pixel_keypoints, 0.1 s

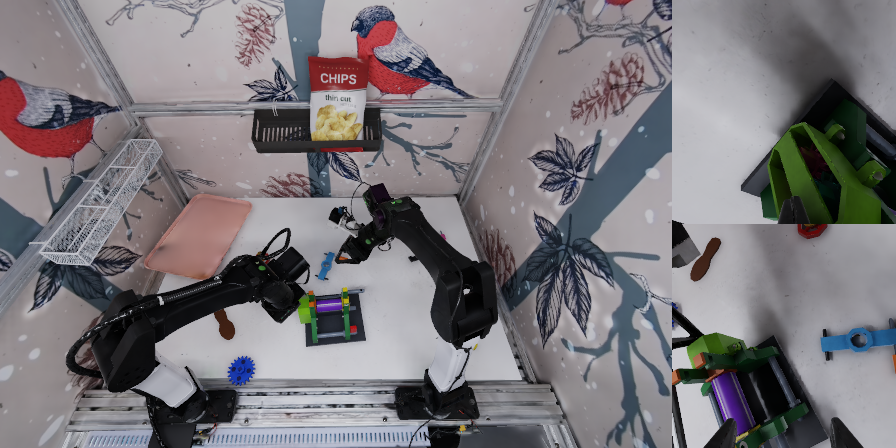R 18 86 819, -65 49 59, 37 -47 80, 47. L -119 235 818, 18 52 84, 69 -68 27, 0. Camera 881, -1 -64 -77

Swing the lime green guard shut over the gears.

R544511532521557561528527550 L444604501461620501457628501
